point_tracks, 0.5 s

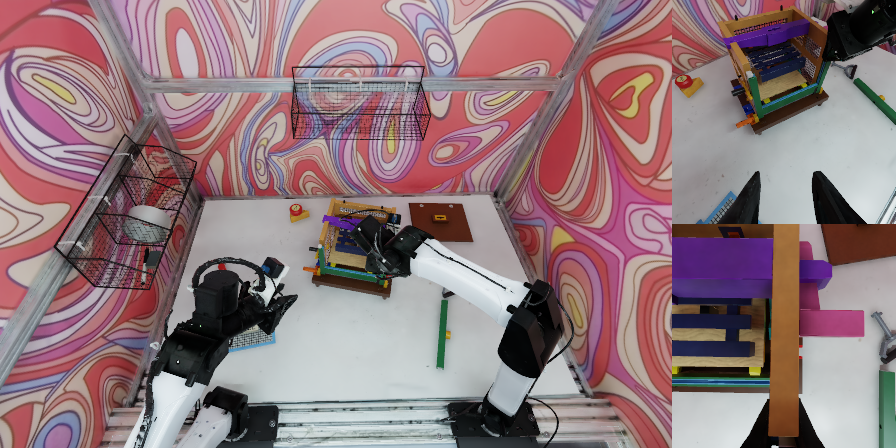R 133 100 852, 11 14 98, 98 16 -13, 14. L -110 154 713, 56 -18 81, 76 48 -43, 35. Camera 905, -1 -63 -77
0: (388.8, 260.4, 0.734)
1: (379.9, 260.7, 0.854)
2: (392.8, 262.9, 0.850)
10: (243.0, 315.9, 0.616)
11: (295.1, 300.9, 0.701)
12: (277.7, 286.6, 0.724)

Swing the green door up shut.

0: (388.4, 259.2, 0.734)
1: (381.1, 258.3, 0.855)
2: (392.3, 260.2, 0.850)
10: (243.0, 315.9, 0.616)
11: (295.3, 301.1, 0.701)
12: (277.7, 286.6, 0.724)
